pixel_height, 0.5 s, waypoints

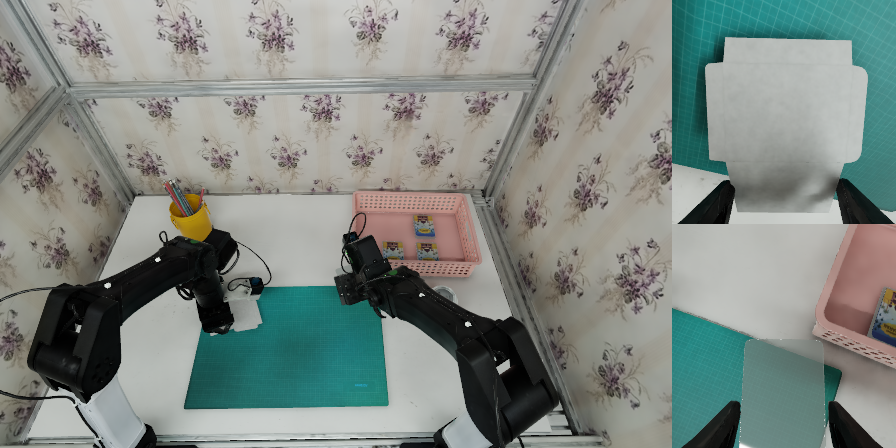R 41 774 471, -21 81 55, 94 0 35, 60. L -279 824 407, -1 100 -4, 39 -3 -92, 68. Camera 881, 0 76 64, 100 0 0

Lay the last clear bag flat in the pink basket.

R367261141497508499497 L236319070503530498497
